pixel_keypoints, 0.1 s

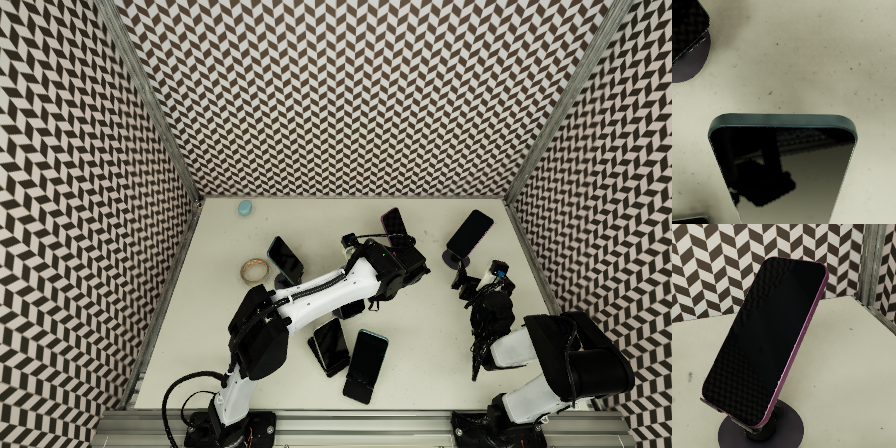R 390 124 897, 23 -68 70, 97 22 -11, 94. L 44 141 829, -27 10 96, 91 -31 29, 94. Camera 905, 0 -63 -78

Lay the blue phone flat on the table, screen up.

R647625500 L527585546532570538493593544
